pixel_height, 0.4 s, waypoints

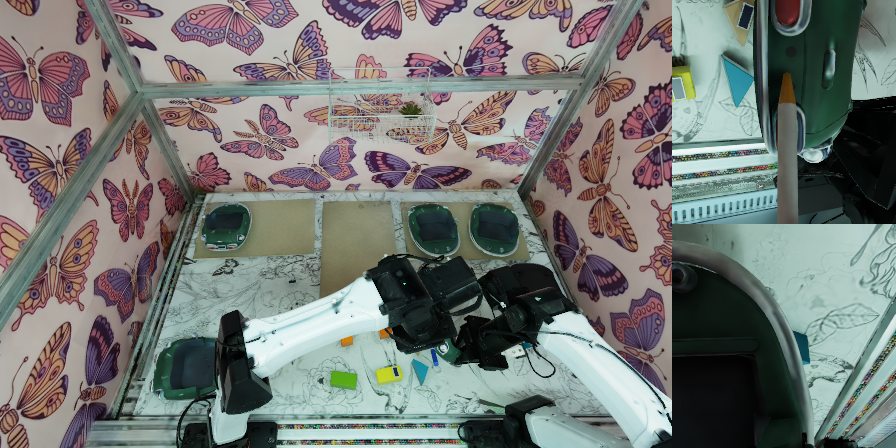R 249 762 255, -43 90 -4, 6 -2 -100, 19. L 166 651 249, 35 94 5, 92 -35 14, 7. Camera 883, -1 77 63, 100 2 0

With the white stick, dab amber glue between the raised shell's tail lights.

R458356123501499502481 L428330253513495496493
